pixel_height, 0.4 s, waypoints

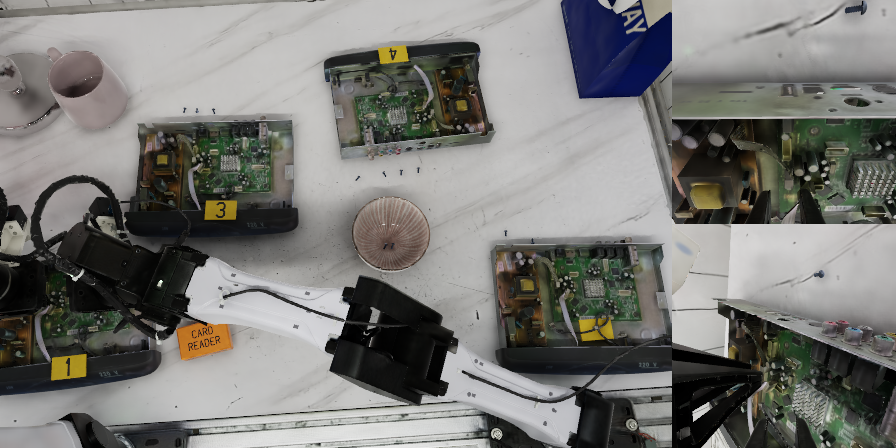R -354 770 164, -75 66 6, 65 73 20, 15. L -429 791 150, 1 100 -2, 99 -1 12, 18. Camera 833, 0 95 32, 100 0 0

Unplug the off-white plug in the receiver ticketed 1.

R085289061499500498499 L033302042500499500501
